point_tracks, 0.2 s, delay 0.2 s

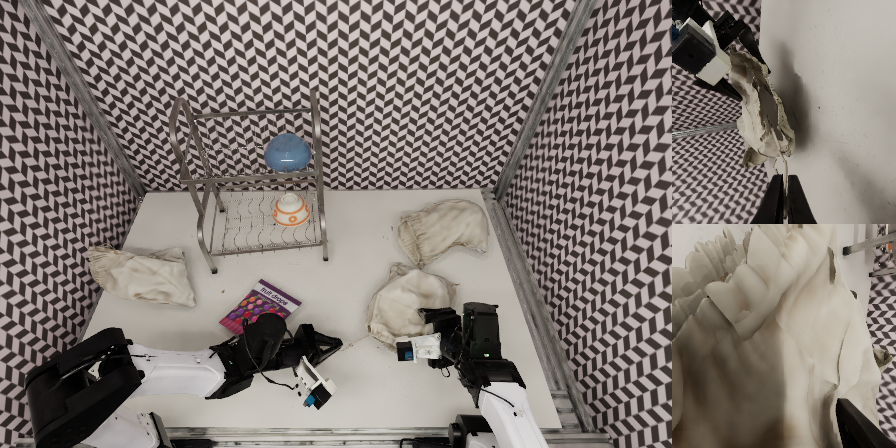R 201 234 848, -34 -8 94, -10 -99 -12, 69. L -1 259 806, 87 1 49, -35 73 59, 2. Camera 889, -1 -63 -78
0: (459.8, 348.4, 0.735)
1: (426.6, 346.5, 0.853)
2: (423.6, 308.8, 0.842)
10: (282.9, 353.8, 0.746)
11: (333.8, 347.7, 0.812)
12: (337.3, 342.2, 0.799)

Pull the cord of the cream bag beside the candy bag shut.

0: (464.0, 347.2, 0.736)
1: (436.0, 343.0, 0.858)
2: (433.1, 307.3, 0.847)
10: (276.4, 359.5, 0.747)
11: (326.7, 354.3, 0.816)
12: (330.4, 349.8, 0.804)
